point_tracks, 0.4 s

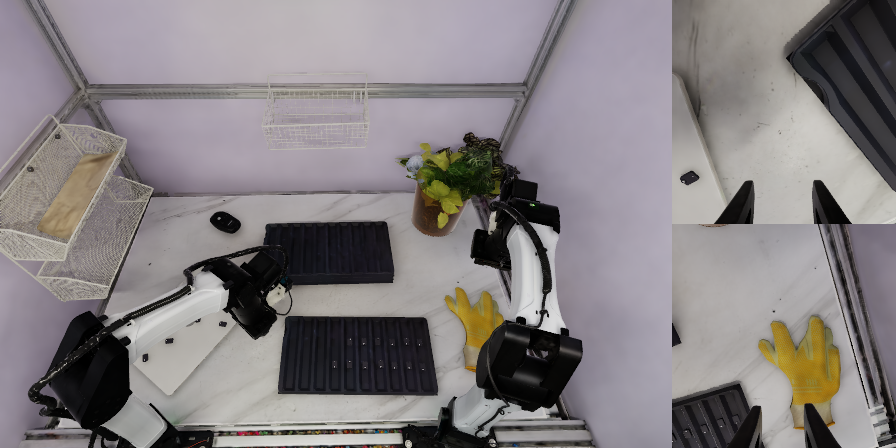R 344 84 828, 8 39 92, 96 22 -18, 27. L -183 244 862, 4 58 82, 74 53 -41, 34. Camera 905, 0 -63 -77
0: (504.4, 242.6, 0.718)
1: (475.7, 258.1, 0.832)
2: (496.8, 263.1, 0.823)
10: (247.4, 306.4, 0.765)
11: (266.8, 333.5, 0.851)
12: (252.1, 318.8, 0.874)

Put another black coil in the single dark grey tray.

0: (504.3, 242.5, 0.717)
1: (475.7, 258.1, 0.832)
2: (496.8, 263.0, 0.823)
10: (207.5, 297.5, 0.805)
11: (232.5, 318.8, 0.901)
12: (212.2, 314.7, 0.908)
